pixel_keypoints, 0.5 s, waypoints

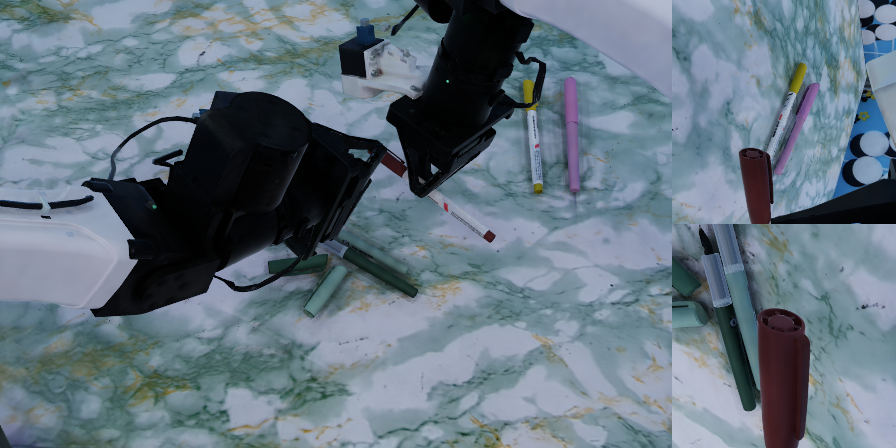R 80 -39 729, -21 66 72, 65 -45 60, 9. L 24 -51 705, 62 -31 73, 36 -71 -60, 34. Camera 707, 0 -50 -87

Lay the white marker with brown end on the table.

R663244549615390562632382548 L418458490534437507488490503
